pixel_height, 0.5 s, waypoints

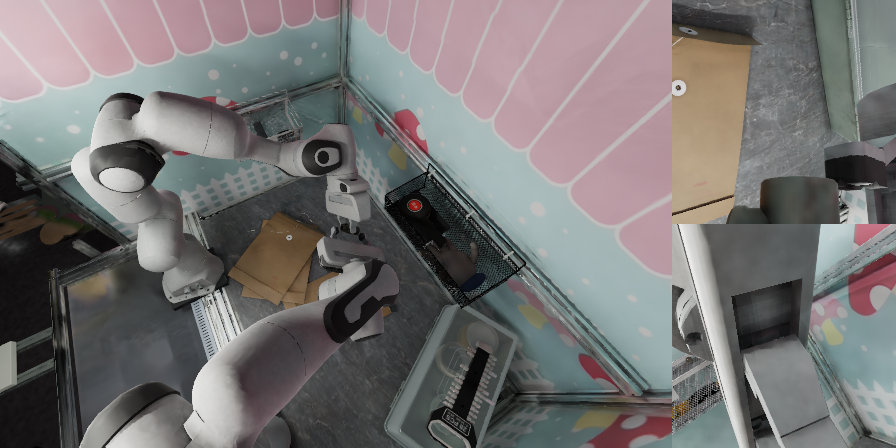R 39 729 394, -13 9 99, 86 51 7, 78. L 38 743 424, 11 70 -70, 45 -66 -59, 33. Camera 1087, 0 86 51, 100 0 0

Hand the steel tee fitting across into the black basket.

R351231345500500499442 L348227345500500500467
